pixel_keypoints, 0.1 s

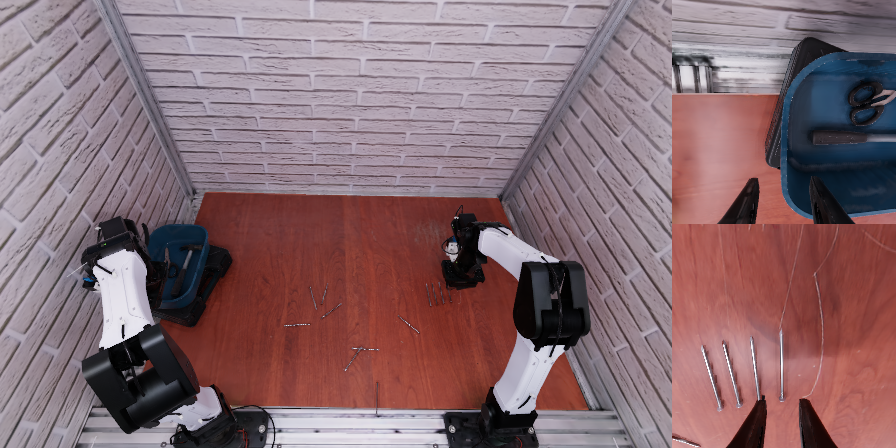R 340 181 949, -2 65 76, 100 1 1, 22. L -430 170 774, -24 51 83, -2 -85 52, 36. Camera 887, 3 -63 -78

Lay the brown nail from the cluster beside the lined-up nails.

R630557498610592499624592499 L306579500322589502316627497
